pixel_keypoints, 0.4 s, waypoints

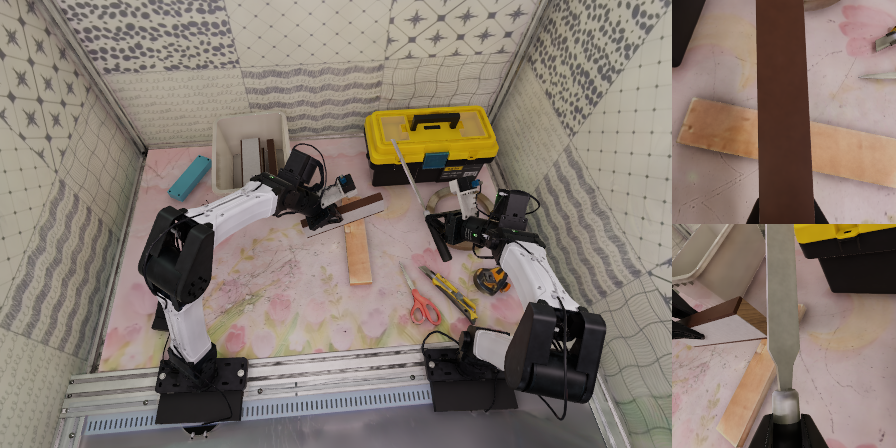R 233 -12 885, -66 -23 71, 75 -16 64, 17. L 2 -22 940, 62 23 75, 30 81 -51, 22. Camera 920, 0 -52 -85

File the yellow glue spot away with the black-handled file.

R641473502597460525603458508 L460444449492466470488458458
